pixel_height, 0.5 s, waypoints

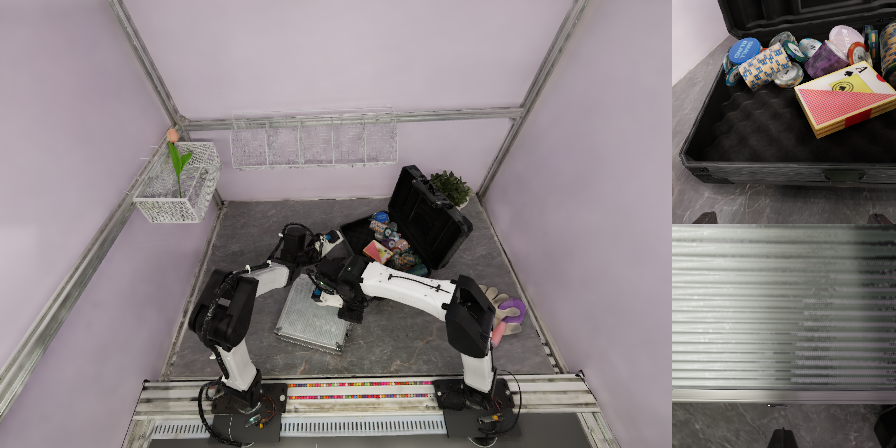R 22 799 308, -1 100 1, 24 0 97, 0. L -25 781 520, 75 44 50, 46 20 -86, 74. Camera 890, -3 78 63, 100 3 0

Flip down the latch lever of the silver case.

R354315085499501497500 L337250108500500500501
